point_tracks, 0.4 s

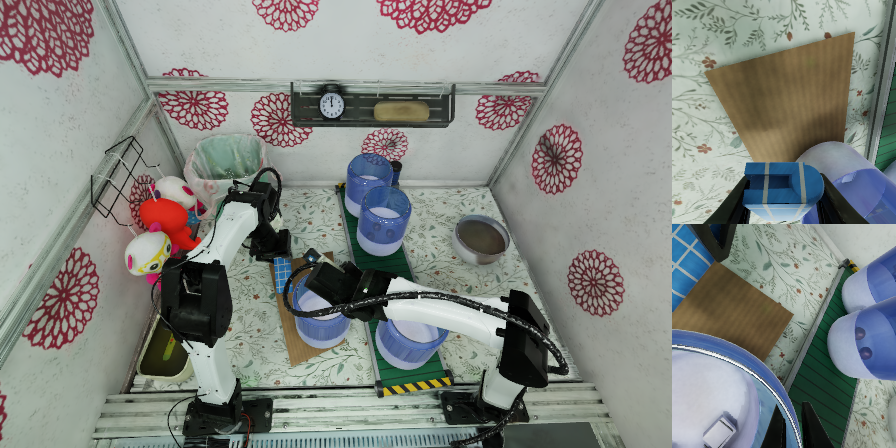R 9 130 794, -13 -13 98, 68 -73 -1, 10. L -151 95 874, 24 57 78, 97 -16 -18, 45. Camera 888, 2 -62 -78
0: (347.4, 291.9, 0.676)
1: (335.4, 279.9, 0.794)
2: (343.5, 271.3, 0.794)
10: (263.5, 234.6, 0.780)
11: (292.6, 256.7, 0.868)
12: (270.7, 259.9, 0.880)

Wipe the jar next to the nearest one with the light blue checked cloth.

0: (348.0, 284.0, 0.667)
1: (336.4, 270.6, 0.784)
2: (342.1, 265.0, 0.784)
10: (284.4, 237.1, 0.888)
11: (293.3, 269.3, 0.953)
12: (286.7, 270.6, 0.949)
